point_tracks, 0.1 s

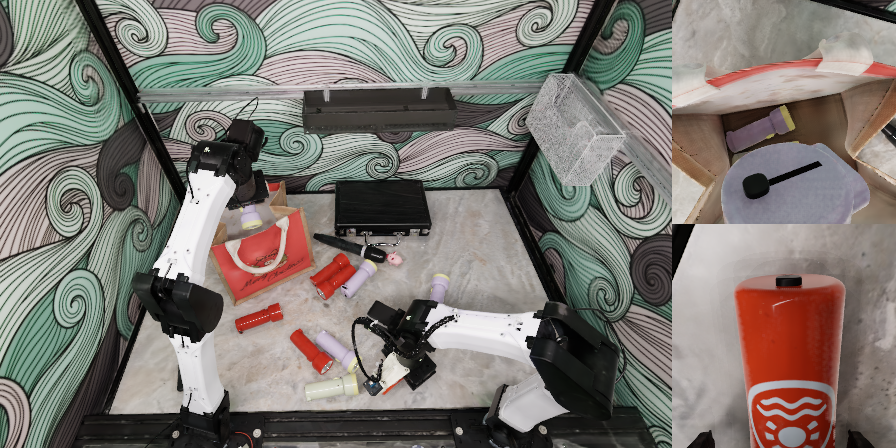R 162 341 826, 5 66 75, -57 -60 56, 62. L -213 -58 837, -16 20 97, 95 -25 21, 35. Camera 879, -3 -66 -75
0: (411.1, 349.9, 0.737)
1: (417.7, 385.3, 0.803)
2: (393.8, 356.0, 0.850)
10: (240.6, 183.5, 0.720)
11: (257.4, 196.5, 0.842)
12: (234.1, 202.0, 0.831)

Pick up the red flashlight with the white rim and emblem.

0: (408.2, 349.8, 0.746)
1: (414.3, 384.4, 0.814)
2: (390.7, 355.7, 0.859)
10: (243.9, 188.4, 0.774)
11: (255.8, 201.4, 0.894)
12: (240.2, 202.7, 0.887)
